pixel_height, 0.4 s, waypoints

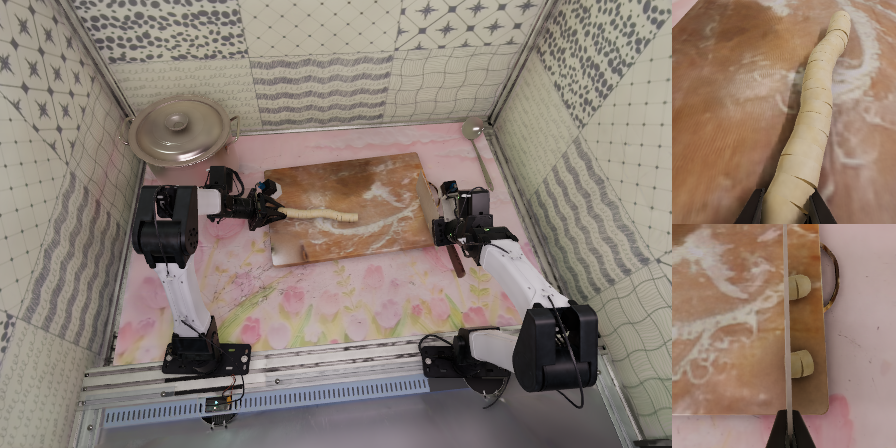R 288 838 496, -11 78 61, 98 -1 18, 3. L -137 909 575, 85 48 22, 25 0 -97, 26. Camera 944, 2 86 51, 100 -2 0

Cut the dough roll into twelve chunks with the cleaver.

R432222120501503501497 L281212034500500500499
